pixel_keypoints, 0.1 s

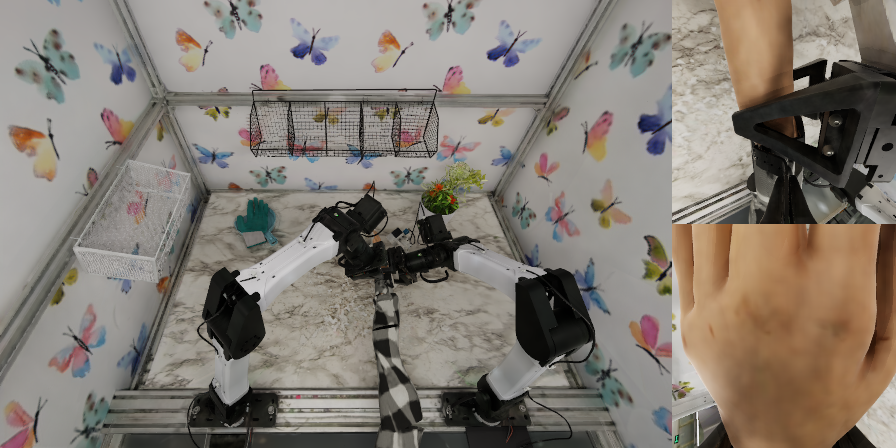R 118 134 845, -86 33 40, 52 51 69, 60. L 106 125 770, 49 55 68, 87 -32 -37, 2. Camera 881, 1 -63 -78

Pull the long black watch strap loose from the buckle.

R581556504537570519543580486 L523543503546576504541578500
